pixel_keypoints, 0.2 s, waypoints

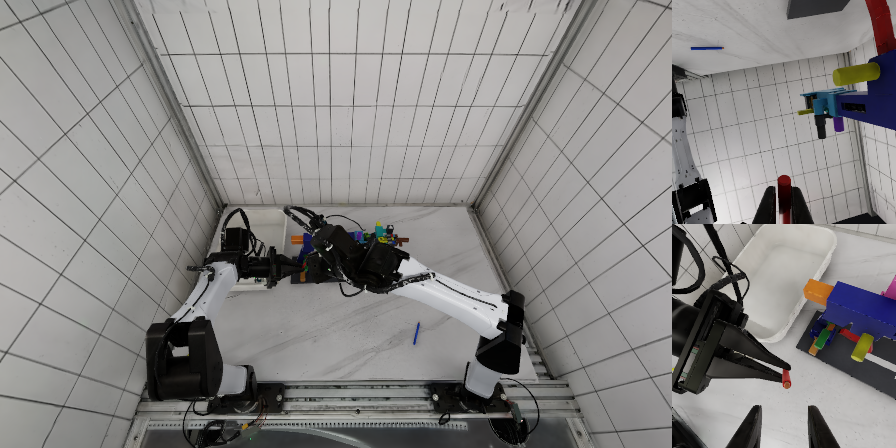R -56 94 704, -52 3 85, 82 -26 51, 27. L -104 125 779, 92 8 38, -13 -86 50, 6. Camera 893, 0 -65 -76

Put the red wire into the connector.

R504561503472559502485551498 L421564500463561497464570503
